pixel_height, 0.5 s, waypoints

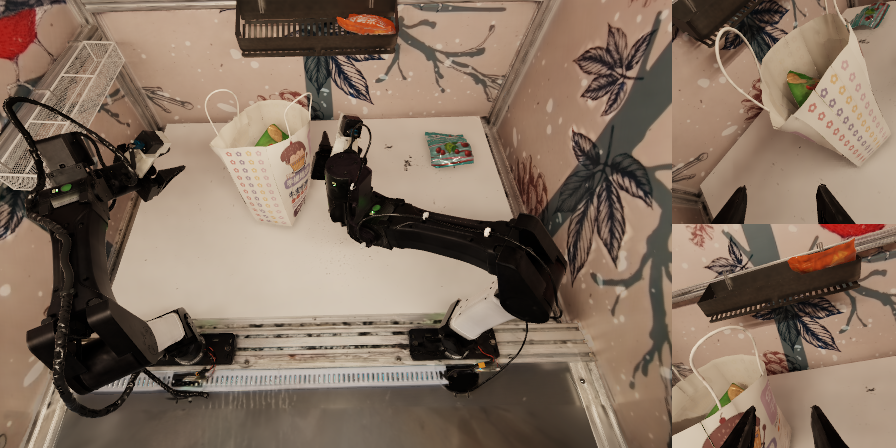R -13 528 532, -11 3 99, 96 24 10, 38. L -355 551 498, 51 39 76, 62 44 -65, 45. Camera 855, -1 85 52, 100 2 0

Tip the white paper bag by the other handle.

R286143311497517470501 L172160304500500500501
